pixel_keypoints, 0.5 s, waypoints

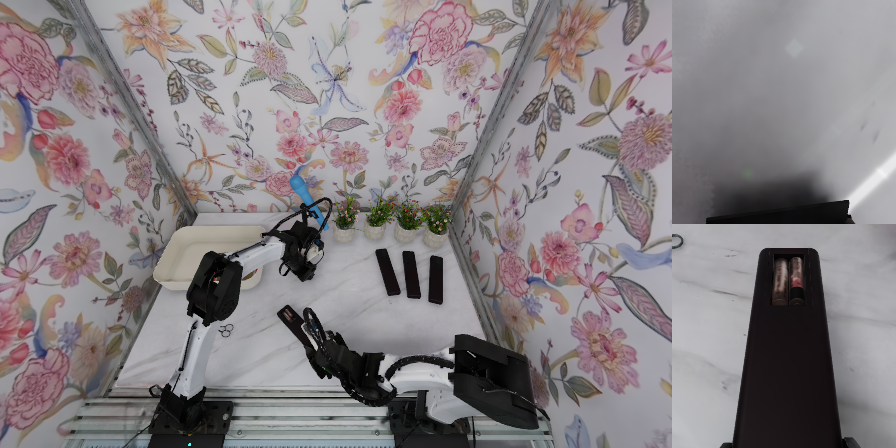R -64 335 765, -58 -6 81, 71 -52 47, 47. L -113 181 996, 22 54 81, 70 49 -52, 53. Camera 870, 0 -68 -73

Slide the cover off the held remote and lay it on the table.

R502706500475680514480671485 L458546481476579480462558487
